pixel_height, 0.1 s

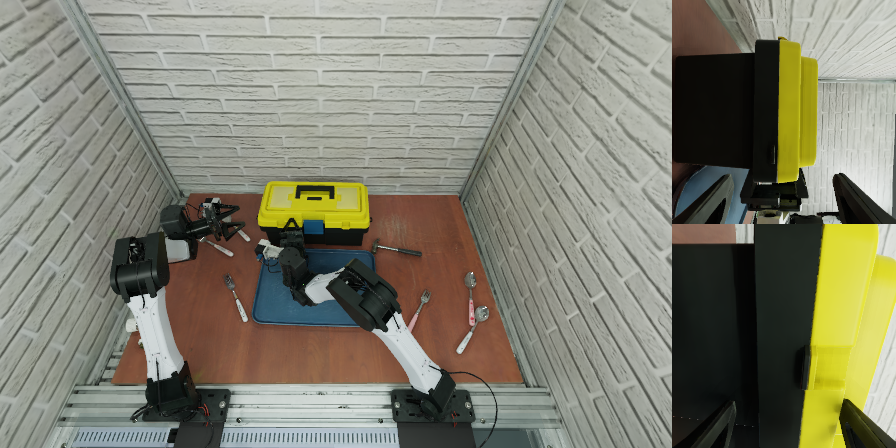R -131 773 592, -8 3 100, -4 -100 3, 76. L -314 758 632, 91 0 41, -1 -100 2, 71. Camera 895, 1 78 62, 100 -1 0

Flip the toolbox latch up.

R296228129501505502501 L238217137500500500502
